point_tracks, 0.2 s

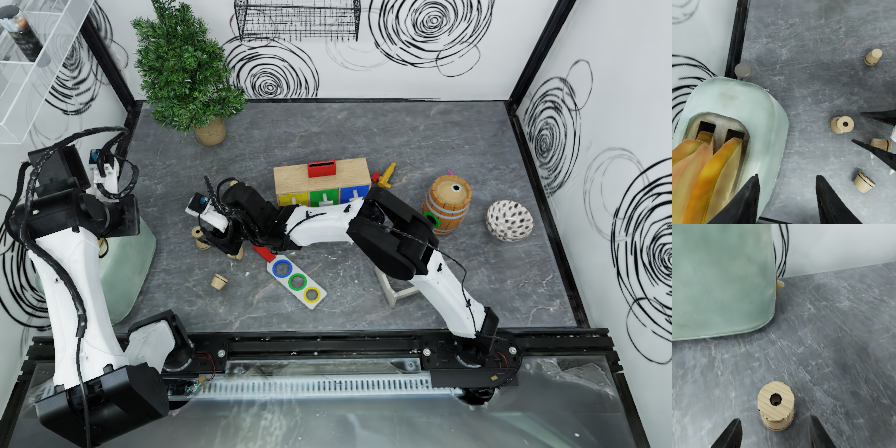R -294 16 925, -83 8 54, 25 -83 50, 47. L -400 -15 756, -18 3 98, 98 -9 18, 39. Camera 881, 1 -51 -86
0: (244.6, 227.1, 0.860)
1: (201.2, 243.7, 0.909)
2: (213.1, 219.1, 0.942)
10: (95.5, 212.2, 0.638)
11: (138.4, 214.5, 0.762)
12: (104.2, 217.3, 0.751)

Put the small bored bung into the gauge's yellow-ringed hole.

0: (243.8, 226.4, 0.859)
1: (200.1, 242.7, 0.907)
2: (212.0, 218.2, 0.940)
10: (95.7, 212.2, 0.638)
11: (138.6, 214.4, 0.762)
12: (104.0, 217.3, 0.751)
